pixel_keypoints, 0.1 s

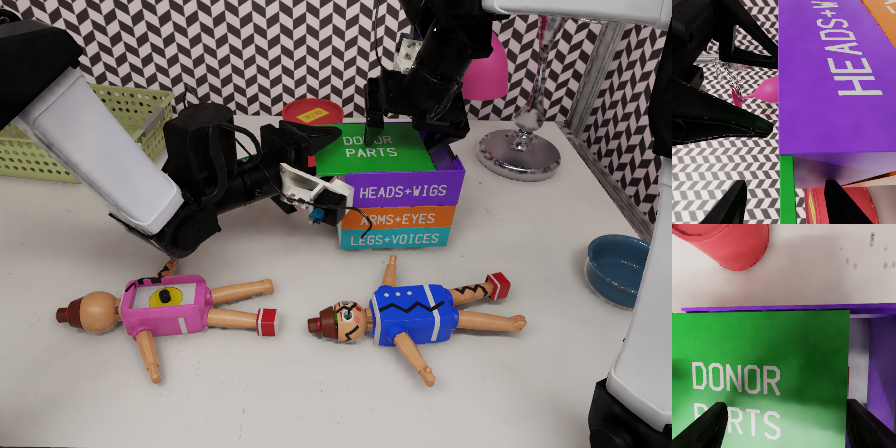R 85 -113 643, -23 48 85, 97 8 22, 81. L -7 -97 643, 79 -35 50, -5 77 63, 51. Camera 480, 3 -76 -65

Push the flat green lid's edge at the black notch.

R599277500529369501596382499 L412433502491420494492364506
